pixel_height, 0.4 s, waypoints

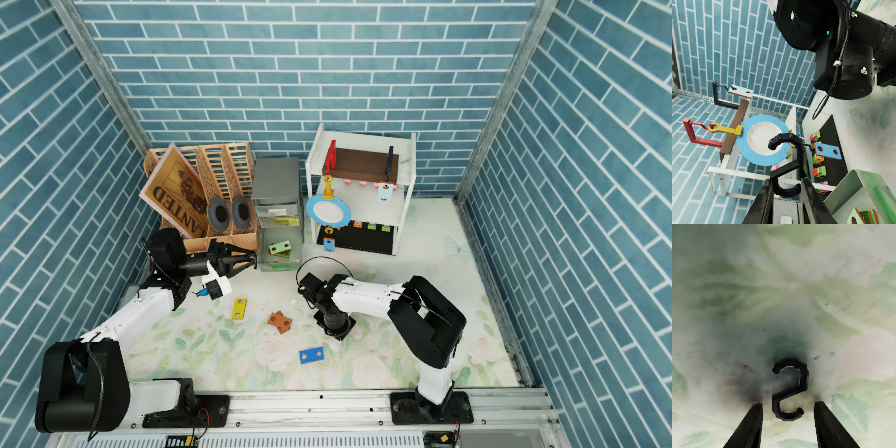R 2 880 325, 1 100 2, 78 0 -63, 38. L -207 635 415, 98 4 18, 2 95 -30, 21. Camera 894, 0 77 64, 100 -1 0

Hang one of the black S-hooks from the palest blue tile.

R335330014500501499501 L257250295536520499495
